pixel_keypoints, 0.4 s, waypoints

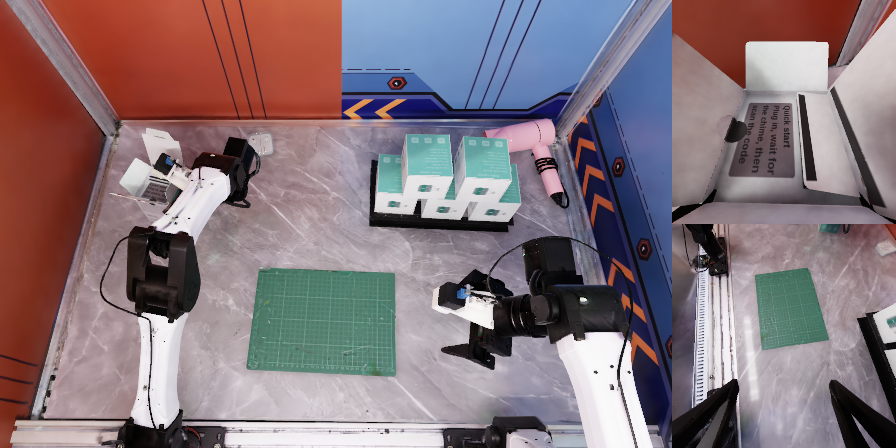R 193 160 745, -62 23 76, 21 -88 43, 93. L -355 -61 1012, -83 7 56, 27 -82 50, 81. Camera 950, -1 -44 -90

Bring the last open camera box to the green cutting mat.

R683637500613698499619595501 L376440473348421471330474478
